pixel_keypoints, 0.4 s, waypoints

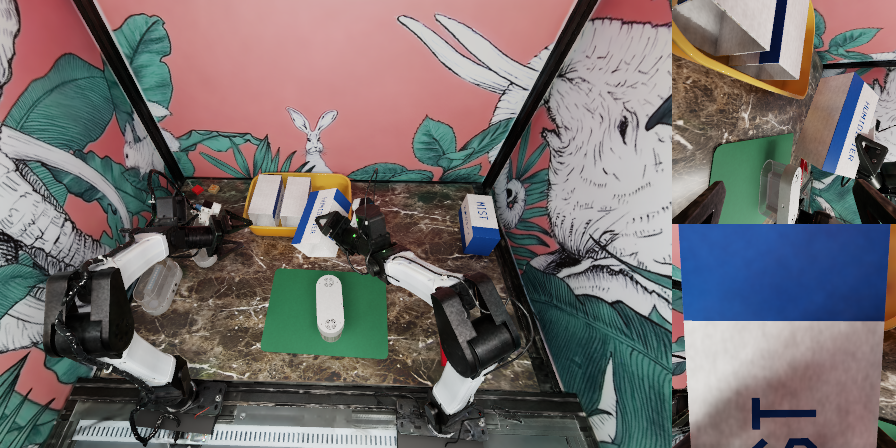R -22 10 871, -64 -26 72, 53 53 66, 79. L -255 29 873, 80 -4 60, 44 -63 -64, 94. Camera 878, 0 -60 -80

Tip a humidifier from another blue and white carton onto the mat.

R525530514486485474491515482 L377546489420500438425540470
